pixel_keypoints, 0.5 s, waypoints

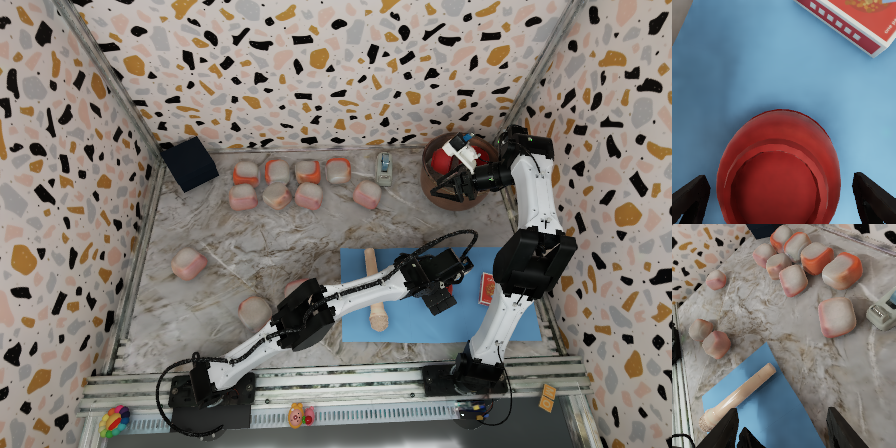R 255 -93 901, -81 14 56, 45 -45 77, 59. L 270 169 981, 46 24 86, 41 80 -44, 93. Camera 978, 1 -49 -87

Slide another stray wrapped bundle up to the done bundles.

R629421550581457565591432558 L578577429604617433579555440
